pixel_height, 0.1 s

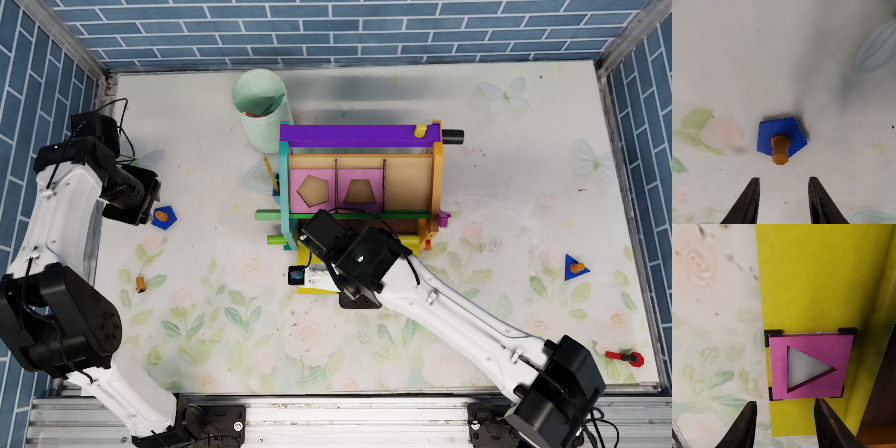R 23 760 98, -2 100 3, 0 -3 100, 40. L -385 800 250, 0 100 2, 26 -2 96, 35. Camera 868, -2 97 26, 100 2 0

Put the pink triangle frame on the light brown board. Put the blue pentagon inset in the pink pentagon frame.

R359283107498500499501 L150207071501500501501
